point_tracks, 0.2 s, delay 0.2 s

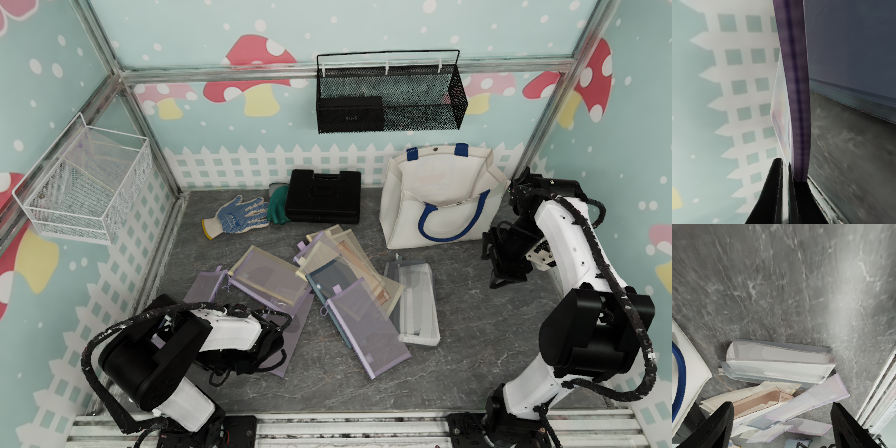R 345 103 809, -15 63 77, -3 77 -64, 69. L -338 283 822, -89 5 46, 37 66 65, 2. Camera 886, -1 -64 -77
0: (519.8, 238.3, 0.717)
1: (486.2, 253.9, 0.837)
2: (495.9, 288.1, 0.780)
10: (226.4, 355.0, 0.767)
11: (189.9, 350.8, 0.829)
12: (183.5, 346.5, 0.815)

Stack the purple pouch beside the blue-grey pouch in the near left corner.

0: (519.8, 238.4, 0.717)
1: (486.2, 253.9, 0.837)
2: (495.9, 288.2, 0.780)
10: (222.1, 367.3, 0.770)
11: (181.6, 367.7, 0.820)
12: (175.9, 364.2, 0.807)
